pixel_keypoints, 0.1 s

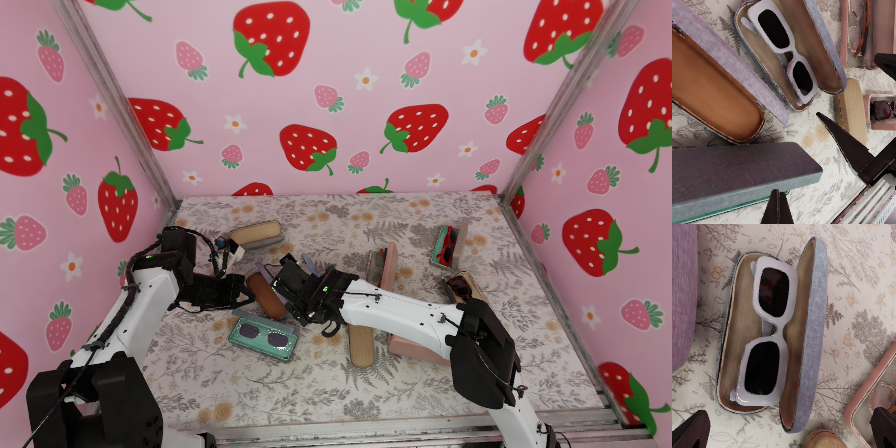R -44 165 786, -7 5 100, 76 -64 8, 96. L -194 166 725, 59 31 75, 81 -22 -55, 0. Camera 805, 2 -65 -76

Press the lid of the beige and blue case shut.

R485608530460624514502583532 L360602492411614493406615493
